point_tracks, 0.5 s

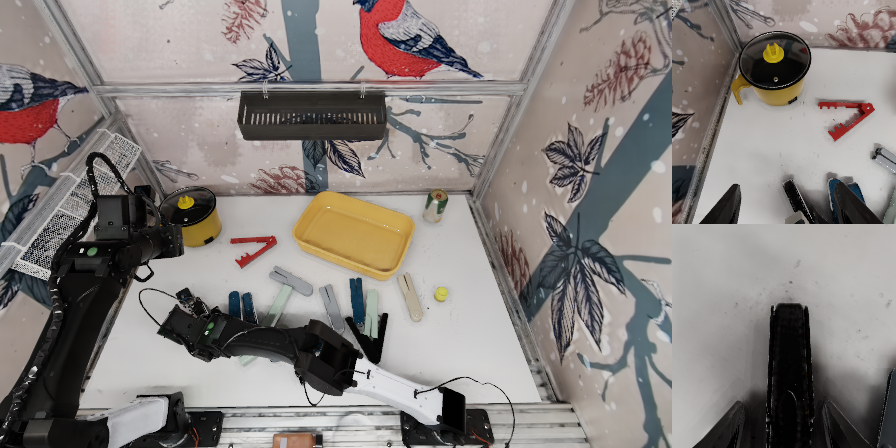R -355 266 890, -39 4 92, 81 -47 36, 52. L -389 32 744, -16 -9 98, 99 -8 15, 61. Camera 869, 0 -65 -76
0: (206.0, 334.2, 0.780)
1: (191.9, 330.0, 0.877)
2: (217.2, 314.8, 0.903)
10: (141.4, 246.2, 0.626)
11: (182.8, 236.5, 0.750)
12: (144.6, 239.6, 0.737)

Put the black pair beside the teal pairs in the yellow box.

0: (206.2, 334.0, 0.788)
1: (193.9, 327.9, 0.887)
2: (214.4, 315.6, 0.908)
10: (141.4, 246.2, 0.626)
11: (182.6, 236.6, 0.750)
12: (144.8, 239.6, 0.738)
